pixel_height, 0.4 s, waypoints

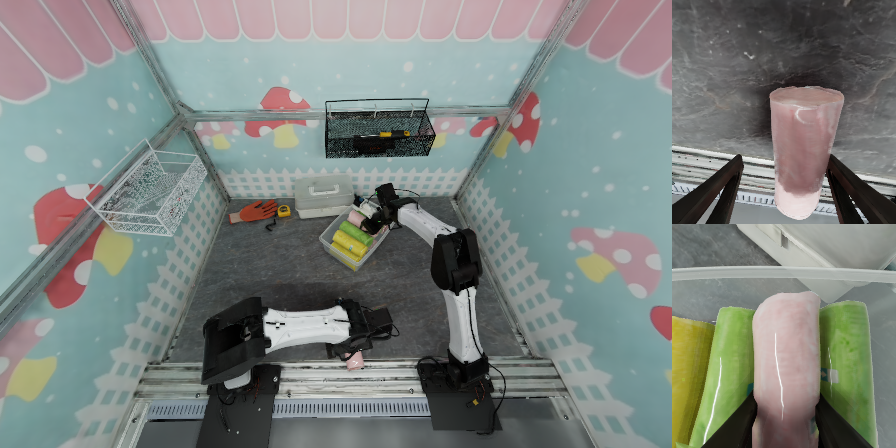R 117 723 566, -45 84 32, 62 3 79, 37. L 32 760 136, -3 100 -1, 98 3 21, 83. Camera 797, 0 78 62, 100 0 0

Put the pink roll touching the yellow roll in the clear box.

R365226078504502502520 L349345013501499497441
